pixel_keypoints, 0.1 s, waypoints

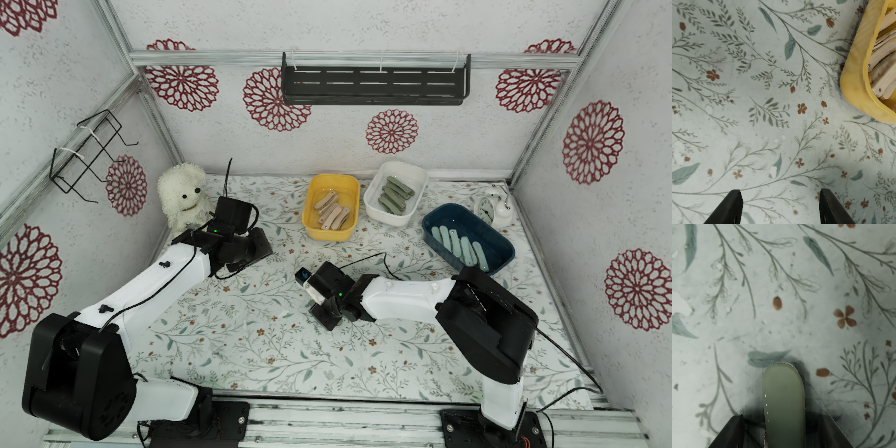R -34 217 827, -35 32 88, 62 -62 48, 46. L -190 66 797, 15 10 98, 88 -46 -9, 46. Camera 792, -1 -63 -77

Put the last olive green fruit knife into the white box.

R503618507478639508492613504 L402538500436529499412549501
